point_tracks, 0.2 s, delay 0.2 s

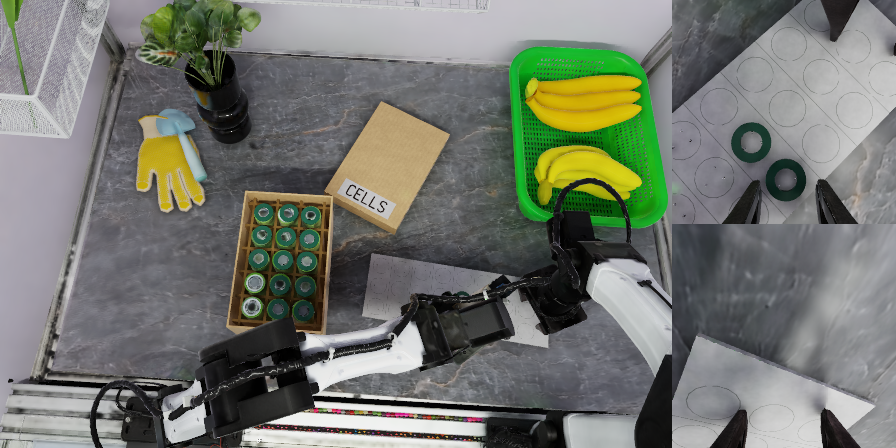R 357 157 884, -1 43 90, 36 85 -40, 49. L 221 167 861, 42 2 91, 59 75 -29, 37. Camera 901, 0 -34 -94
0: (563.0, 290.9, 0.775)
1: (524.5, 293.8, 0.898)
2: (544.4, 329.3, 0.870)
10: (447.9, 332.0, 0.752)
11: (473.5, 333.0, 0.852)
12: (451.8, 306.6, 0.869)

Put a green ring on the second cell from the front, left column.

0: (562.4, 292.4, 0.777)
1: (524.1, 296.1, 0.899)
2: (544.2, 331.6, 0.870)
10: (446.5, 331.8, 0.763)
11: (470.5, 333.7, 0.865)
12: (448.8, 307.2, 0.881)
